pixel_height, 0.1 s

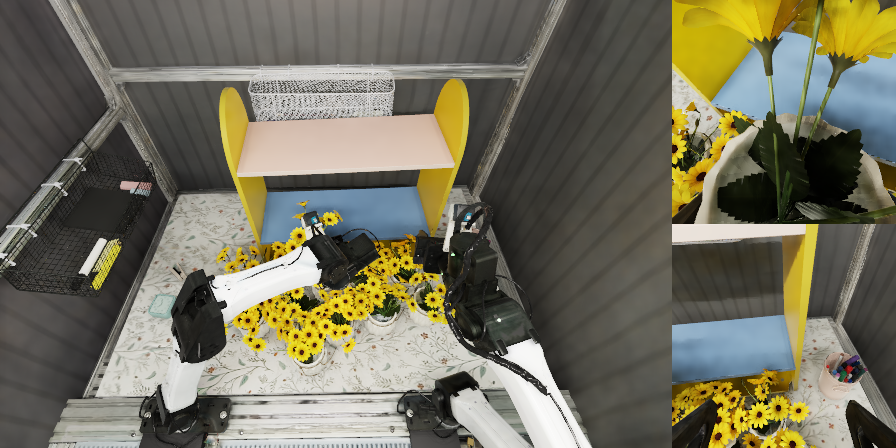R 221 549 406, 8 36 93, 100 3 -9, 92. L -75 678 469, -36 55 75, 92 5 40, 89. Camera 879, -1 78 63, 100 2 0

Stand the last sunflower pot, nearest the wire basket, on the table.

R454211384500484497500 L332252221507517497483
